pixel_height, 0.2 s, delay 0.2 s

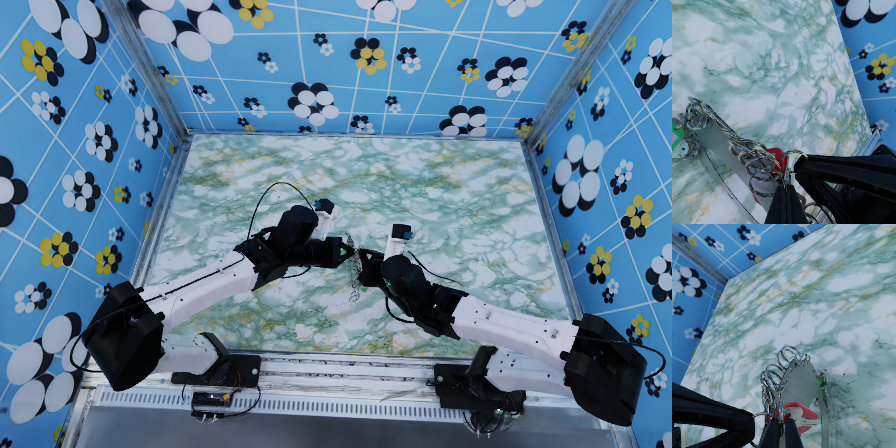R 59 767 359, -47 44 77, 80 58 16, 3. L 23 761 362, 76 58 28, 64 -67 -37, 1. Camera 918, -1 87 50, 100 1 0

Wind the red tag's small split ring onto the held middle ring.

R365254155495495499497 L348252157501501501499
